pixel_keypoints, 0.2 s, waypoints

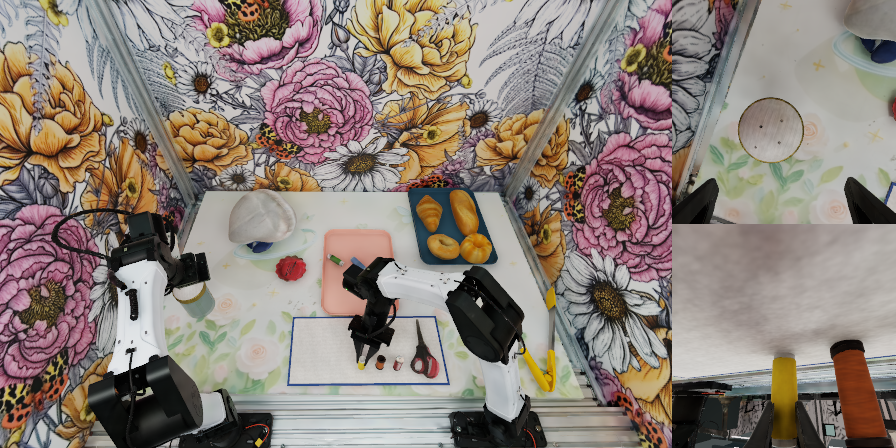R 66 328 815, -23 94 24, 91 30 -27, 16. L -364 131 798, -13 30 94, 94 -27 21, 92. Camera 886, -1 -65 -76

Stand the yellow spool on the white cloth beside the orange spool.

R540636500517694503538707497 L331568500373570501322593499
